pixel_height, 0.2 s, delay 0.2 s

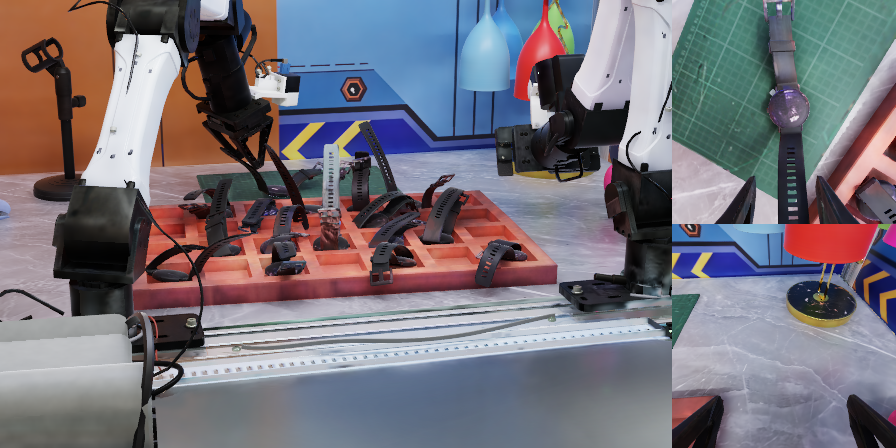R 289 389 1545, -5 40 92, 100 -4 7, 96. L -129 394 1569, 21 94 28, 64 8 -76, 47. Camera 471, 0 30 95, 100 0 0

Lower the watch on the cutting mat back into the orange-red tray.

R537157082500500500500 L248167061497499500499
